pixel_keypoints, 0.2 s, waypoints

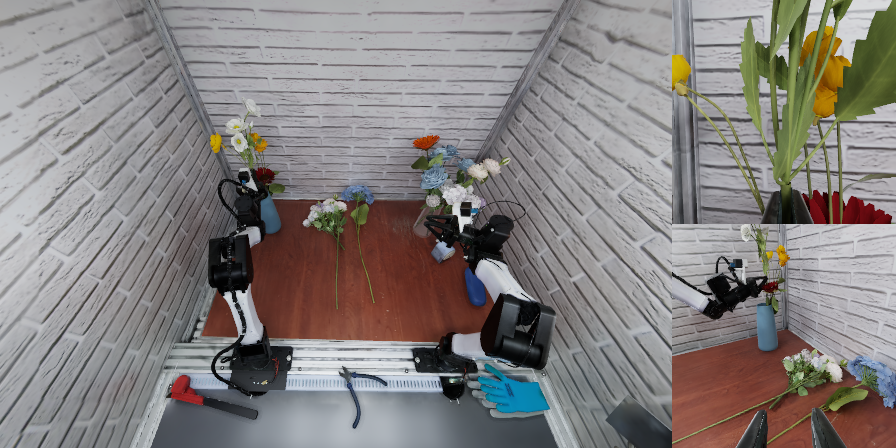R 307 -8 759, -88 -37 29, 47 -67 57, 22. L -321 -198 891, -11 -95 30, 99 -9 8, 4. Camera 894, 1 -63 -78

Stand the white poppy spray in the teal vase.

R630517500591501504594491496 L418465494423422500413424499
